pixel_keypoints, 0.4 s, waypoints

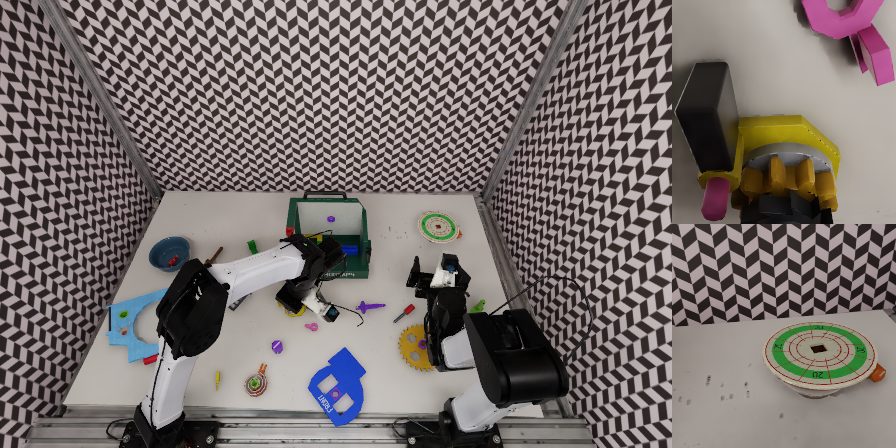R 255 101 871, 13 -69 71, 99 12 -6, 94. L -111 199 897, -24 52 82, -53 64 -56, 43. Camera 870, 0 -64 -77

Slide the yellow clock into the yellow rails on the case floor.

L462585493450623500462599493
